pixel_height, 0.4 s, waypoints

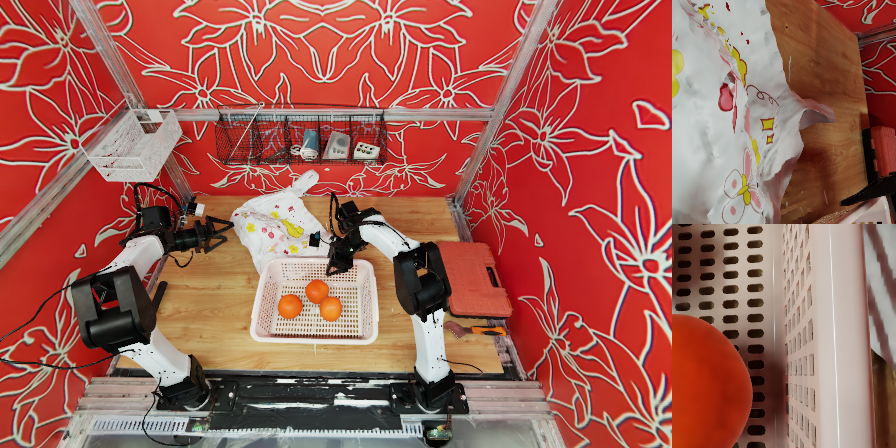R -24 777 486, -54 83 -11, 4 16 99, 50. L -345 683 552, 77 37 52, 50 -86 -13, 92. Camera 871, 0 76 65, 100 0 0

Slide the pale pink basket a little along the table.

R330266094501500500486 L226232187500501501499
